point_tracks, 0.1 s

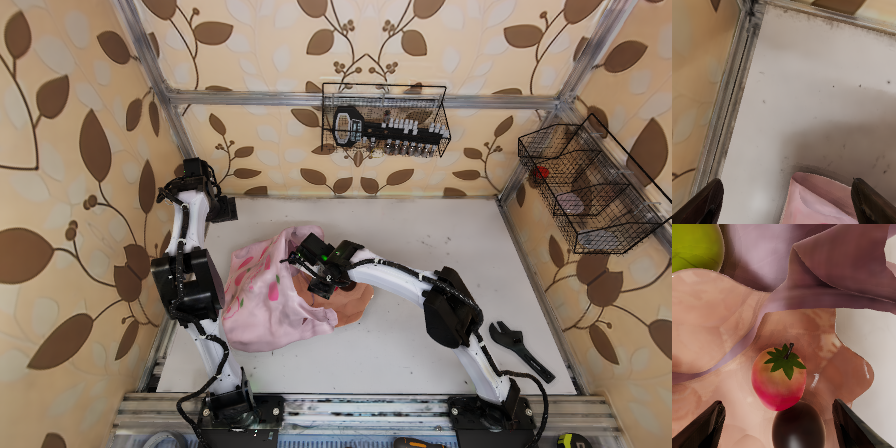R -34 155 942, -17 26 95, 39 -87 31, 76. L -352 -20 953, -12 23 97, 97 -19 16, 86. Camera 917, 1 -63 -77
0: (330.4, 271.9, 0.828)
1: (317.5, 292.1, 0.927)
2: (330.9, 262.0, 0.957)
10: (206.2, 206.1, 0.837)
11: (235.3, 214.2, 0.962)
12: (198.6, 220.7, 0.944)

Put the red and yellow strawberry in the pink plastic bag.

0: (330.4, 273.3, 0.869)
1: (317.6, 293.7, 0.966)
2: (329.5, 264.7, 0.998)
10: (206.2, 206.1, 0.837)
11: (235.4, 214.2, 0.962)
12: (198.6, 220.7, 0.944)
